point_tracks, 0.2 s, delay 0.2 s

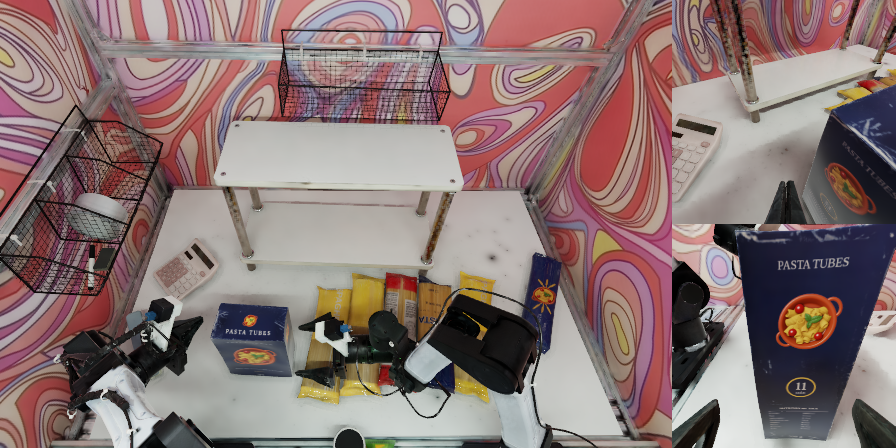R -68 263 809, -100 6 8, 1 -77 64, 93. L -280 199 781, 51 -41 76, 84 42 -34, 0. Camera 891, 1 -63 -78
0: (361.0, 348.9, 0.799)
1: (301.5, 378.4, 0.773)
2: (304.9, 325.3, 0.845)
10: (143.8, 363.9, 0.690)
11: (200.1, 325.5, 0.778)
12: (192.9, 320.5, 0.784)

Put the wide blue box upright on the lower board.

0: (363.3, 345.9, 0.802)
1: (303.2, 373.1, 0.775)
2: (308.0, 320.1, 0.847)
10: (143.6, 363.9, 0.690)
11: (199.9, 325.5, 0.777)
12: (192.7, 320.5, 0.784)
